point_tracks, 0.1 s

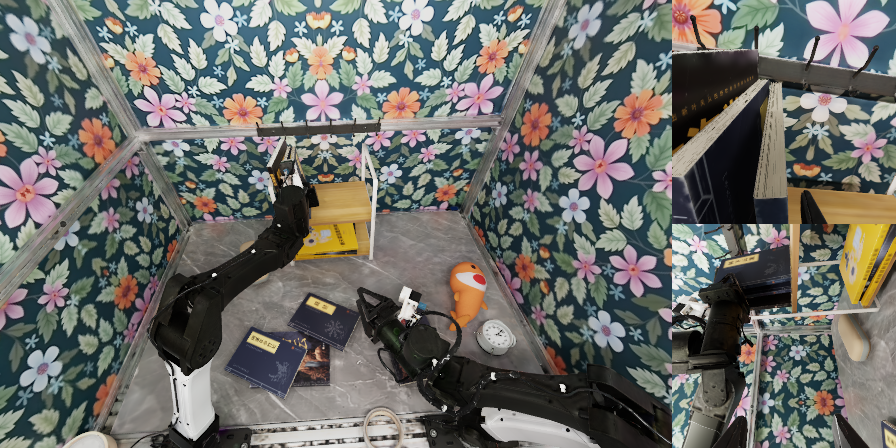R 62 177 666, -58 -58 58, 1 70 71, 49. L -106 -126 792, -7 -74 66, 98 -16 -8, 18. Camera 821, -2 -70 -71
0: (397.8, 339.8, 0.596)
1: (363.0, 290.8, 0.641)
2: (361.4, 305.7, 0.690)
10: (297.8, 209.8, 0.712)
11: (305.3, 178.5, 0.791)
12: (292.1, 180.8, 0.794)

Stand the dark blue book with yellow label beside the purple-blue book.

0: (397.8, 339.8, 0.597)
1: (363.0, 290.8, 0.641)
2: (361.3, 305.8, 0.691)
10: (298.8, 214.7, 0.718)
11: (306.6, 184.7, 0.801)
12: (293.7, 186.5, 0.803)
